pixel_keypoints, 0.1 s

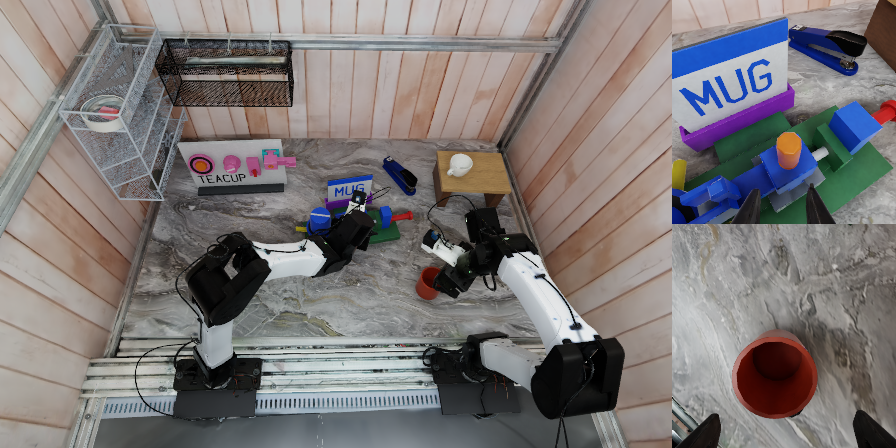R 273 124 922, -26 32 91, 63 -66 41, 84. L 56 -9 1001, 26 -41 87, 95 28 -15, 28. Camera 950, 2 -54 -84

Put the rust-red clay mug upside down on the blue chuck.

R638560501597602495618553503 L510524491531497491510488492
